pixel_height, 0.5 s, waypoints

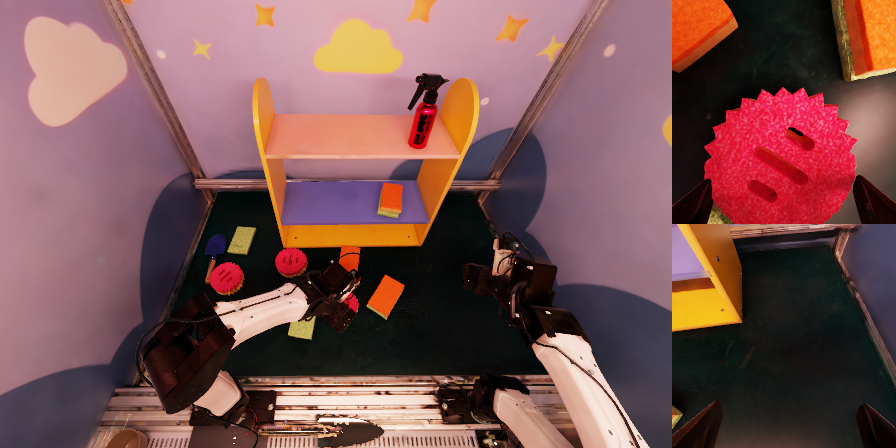R 406 623 345, 11 62 78, 99 0 -14, 96. L 8 754 294, 28 92 26, 69 0 -73, 97. Camera 799, 1 78 63, 100 -1 0

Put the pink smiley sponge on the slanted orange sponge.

R484271176500500500501 L338308024499500501501
